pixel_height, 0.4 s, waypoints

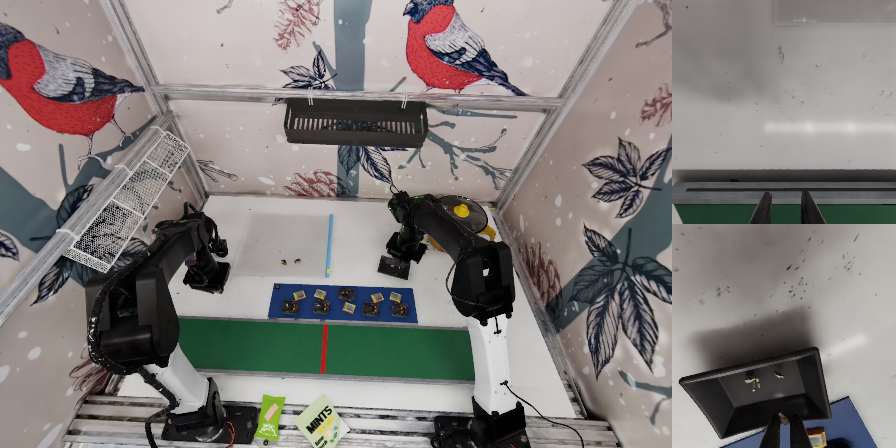R 210 751 496, 1 100 -1, 84 -1 -54, 5. L -320 731 392, 0 100 -1, 100 0 -4, 19. Camera 809, 1 75 66, 100 -1 0

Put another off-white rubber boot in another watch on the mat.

R400261078501499500497 L217290079500502500501
